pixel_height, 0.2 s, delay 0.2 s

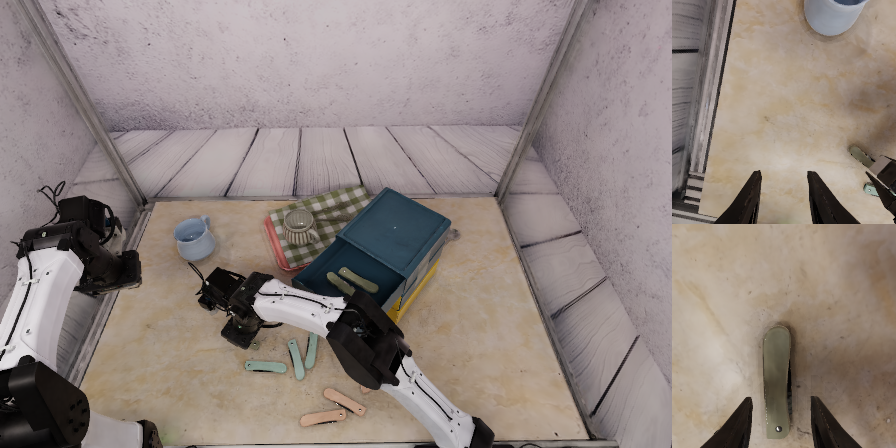R -228 853 405, -28 95 13, 42 0 91, 43. L -442 680 438, -8 94 32, 97 0 25, 32. Camera 890, -1 75 66, 100 1 0

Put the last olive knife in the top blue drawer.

R243338010500499501501 L128282210500500500499
